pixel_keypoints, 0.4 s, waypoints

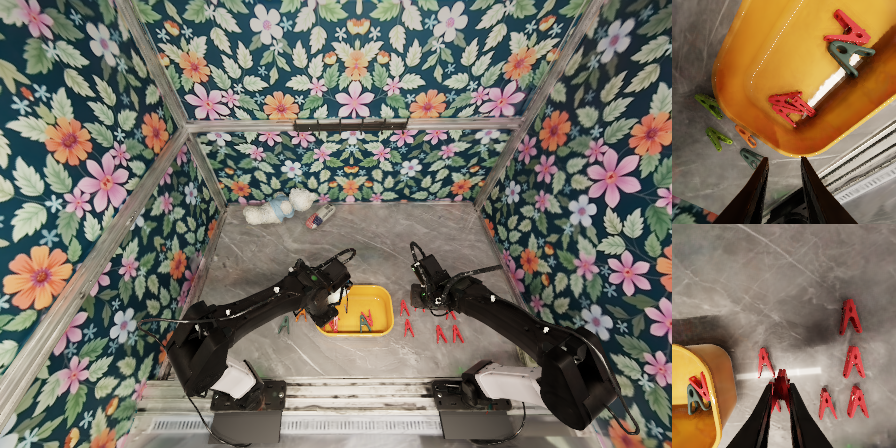R 267 238 852, 0 34 94, 99 12 -4, 18. L -44 271 807, 5 56 83, 63 63 -46, 32. Camera 904, -1 -63 -77

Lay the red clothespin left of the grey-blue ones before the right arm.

R612611529592614526600614528 L501625477504654481499633480
